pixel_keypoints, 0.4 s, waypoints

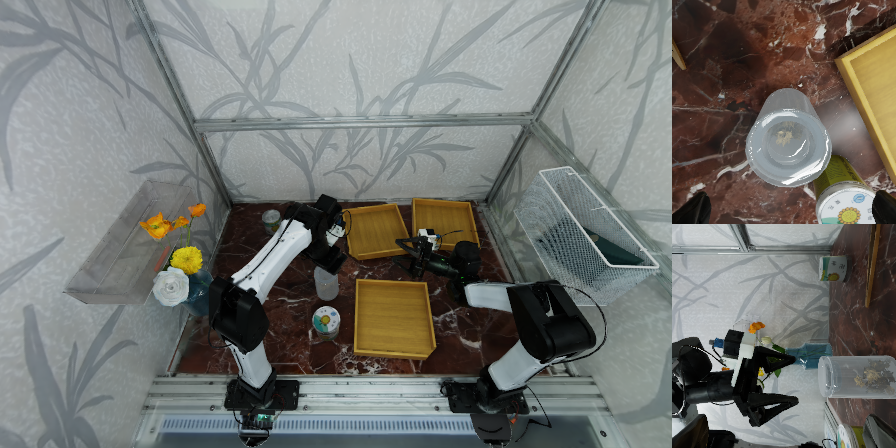R 186 84 828, -92 -28 28, 4 64 76, 92. L -37 115 819, 11 52 84, 83 42 -37, 92. Camera 888, -3 -64 -76

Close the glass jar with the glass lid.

done
